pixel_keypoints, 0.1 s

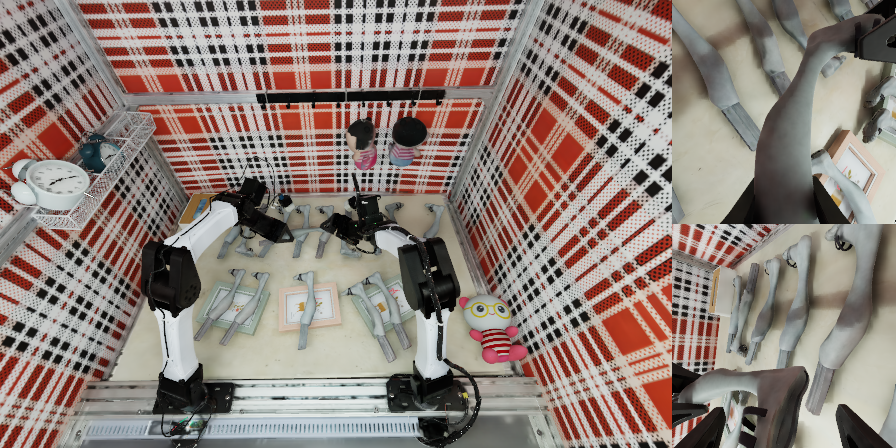R -16 23 965, -74 6 67, 63 38 67, 80. L -160 45 928, 57 42 70, 69 22 -69, 31. Camera 876, -2 -64 -77

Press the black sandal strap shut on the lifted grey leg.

R524506500488500505506514498 L424497500455522504448519496
